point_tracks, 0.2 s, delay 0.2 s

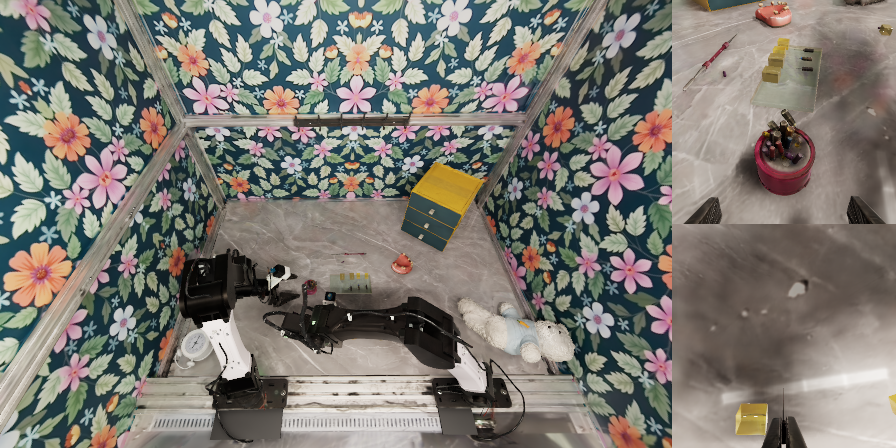R -23 338 851, 7 36 93, 99 10 -12, 2. L -140 214 936, 92 6 38, 20 76 -62, 69. Camera 906, -1 -63 -78
0: (324.1, 333.6, 0.739)
1: (324.9, 332.5, 0.852)
2: (332.1, 333.5, 0.849)
10: (258.7, 287.3, 0.890)
11: (296.4, 298.6, 0.908)
12: (293.5, 275.1, 0.964)

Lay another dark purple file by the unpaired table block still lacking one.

0: (325.1, 333.8, 0.733)
1: (325.9, 331.4, 0.848)
2: (332.3, 332.3, 0.845)
10: (258.7, 287.3, 0.890)
11: (296.4, 298.6, 0.908)
12: (293.4, 275.0, 0.964)
